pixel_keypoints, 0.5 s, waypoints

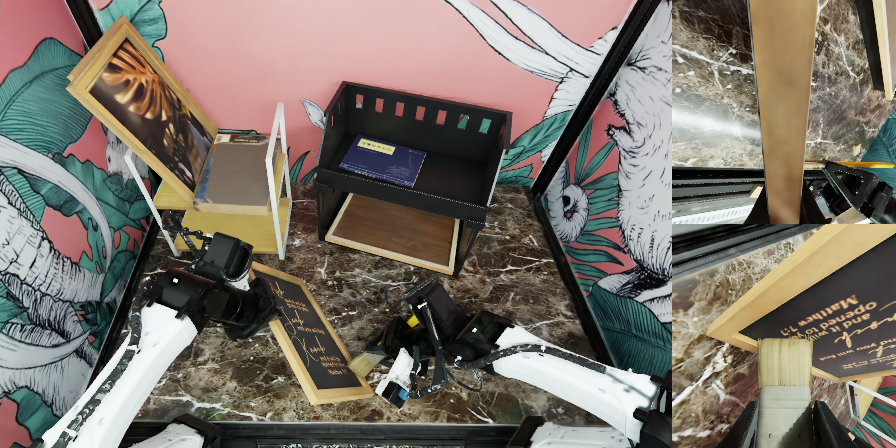R 85 259 780, -65 40 65, -68 -69 -26, 37. L -119 175 742, 43 35 83, 74 -66 -10, 14. Camera 880, 0 -63 -77

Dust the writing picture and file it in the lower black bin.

R597665475550689471544680483 L397620500441632501434642499
